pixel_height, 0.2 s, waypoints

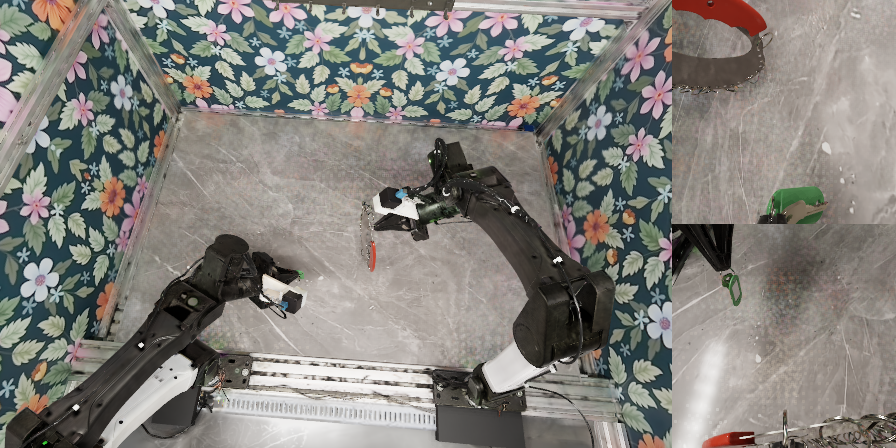R 99 685 300, -81 58 -9, -10 2 99, 1. L -93 743 209, 71 63 32, -20 61 -76, 2. Camera 884, 0 91 41, 100 0 0

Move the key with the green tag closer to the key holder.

R381226200500500500499 L293285119485529508498
